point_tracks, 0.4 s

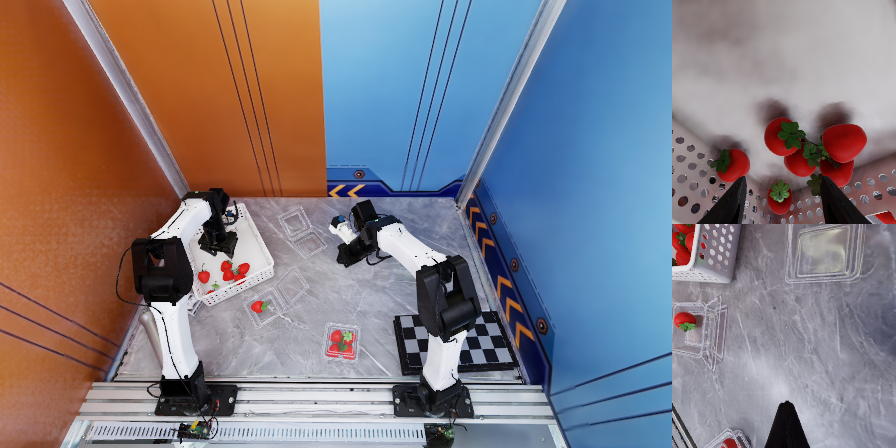R 13 113 903, -53 44 72, 70 -25 67, 0. L -379 101 968, -8 68 73, 99 15 -3, 54. Camera 892, -1 -65 -76
0: (363.2, 245.0, 0.816)
1: (338.0, 261.0, 0.896)
2: (342.4, 258.9, 0.909)
10: (215.1, 230.5, 0.880)
11: (233.9, 255.8, 0.967)
12: (212.5, 252.4, 0.969)

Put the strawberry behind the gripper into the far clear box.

0: (363.2, 245.0, 0.816)
1: (338.0, 261.1, 0.896)
2: (342.5, 258.9, 0.909)
10: (218.1, 237.1, 0.912)
11: (236.1, 261.3, 0.997)
12: (215.1, 258.1, 0.999)
